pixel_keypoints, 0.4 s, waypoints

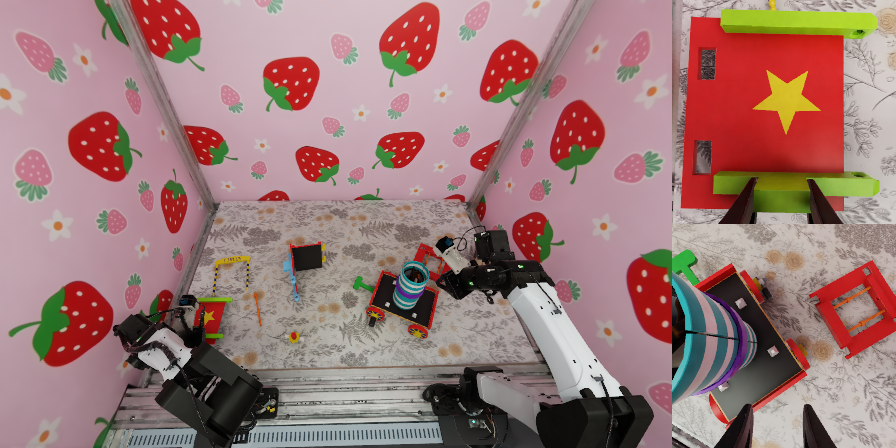R 304 159 766, -28 24 93, 85 -39 35, 34. L -401 323 789, -4 22 97, 100 -1 4, 32. Camera 863, 1 -67 -74

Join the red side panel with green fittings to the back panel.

R640581500600592498615577502 L339678495365665495358666497
